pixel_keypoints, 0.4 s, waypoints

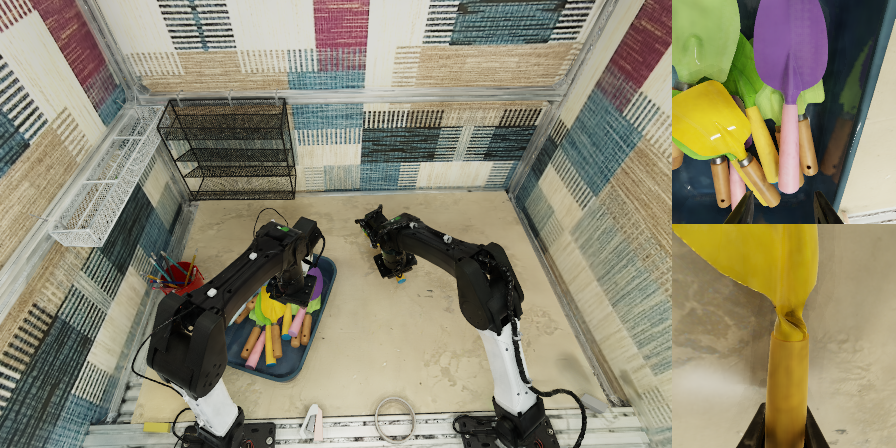R 176 135 979, 22 46 86, 92 -38 -3, 23. L -99 190 826, 0 65 76, 96 21 -18, 43. Camera 876, -1 -64 -77

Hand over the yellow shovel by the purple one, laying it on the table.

R559551502561578499568574499 L454577500473622499446611501
